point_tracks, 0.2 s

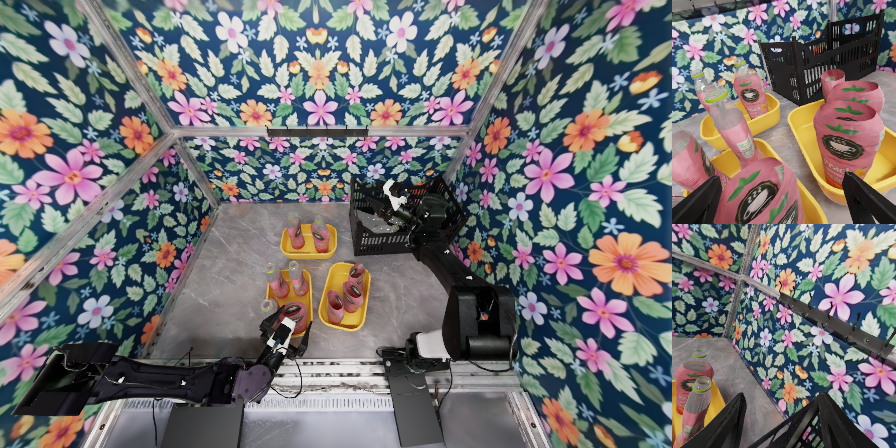R 119 -100 659, -77 -55 32, 62 -77 16, 54. L -115 267 596, 41 -62 67, 88 47 -11, 85. Camera 803, 0 -63 -78
0: (407.2, 212.8, 0.621)
1: (366.8, 201.2, 0.653)
2: (380.6, 183.8, 0.665)
10: (269.2, 362.3, 0.515)
11: (311.4, 327.2, 0.590)
12: (279.9, 308.3, 0.601)

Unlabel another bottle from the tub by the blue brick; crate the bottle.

0: (400.2, 222.7, 0.611)
1: (360.7, 209.2, 0.653)
2: (375.8, 193.0, 0.666)
10: (265.9, 364.4, 0.502)
11: (310.0, 329.1, 0.578)
12: (277.8, 308.5, 0.586)
